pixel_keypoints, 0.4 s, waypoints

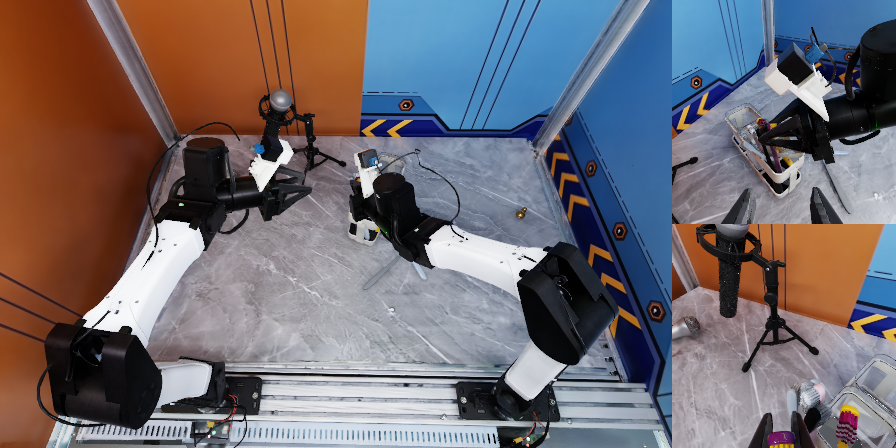R 48 -91 826, -40 -53 75, 91 -35 23, 11. L -67 -77 705, 88 -19 44, 42 76 -49, 34. Camera 849, 0 -53 -85

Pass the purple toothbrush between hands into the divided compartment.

R546491520517454520525450516 L405455500471455500461426500
